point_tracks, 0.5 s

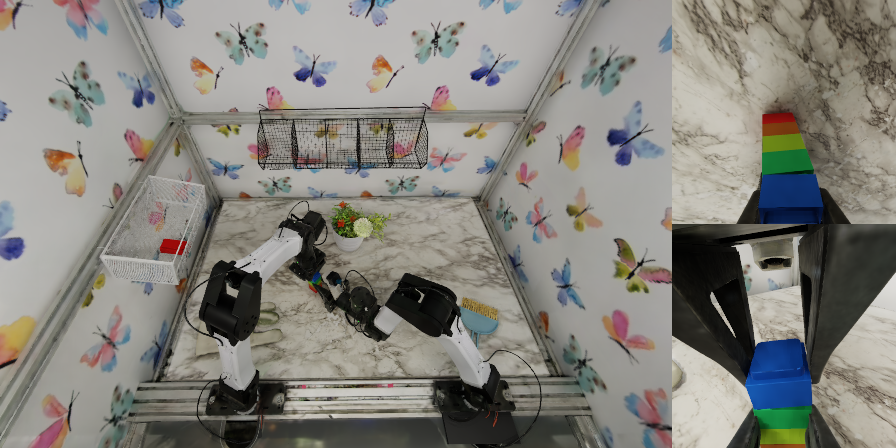R -55 191 921, -78 -42 47, 63 -61 48, 31. L -75 158 901, 12 58 81, 62 -68 39, 31. Camera 897, 0 -63 -78
0: (348.4, 302.9, 0.864)
1: (314.0, 288.1, 0.908)
2: (324.2, 277.1, 0.933)
10: (304.9, 255.3, 0.804)
11: (317.8, 267.7, 0.911)
12: (307.4, 279.6, 0.891)

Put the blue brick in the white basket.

0: (348.6, 302.9, 0.865)
1: (317.6, 284.4, 0.917)
2: (321.7, 280.1, 0.927)
10: (300.2, 253.3, 0.775)
11: (313.9, 266.5, 0.880)
12: (309.9, 271.5, 0.874)
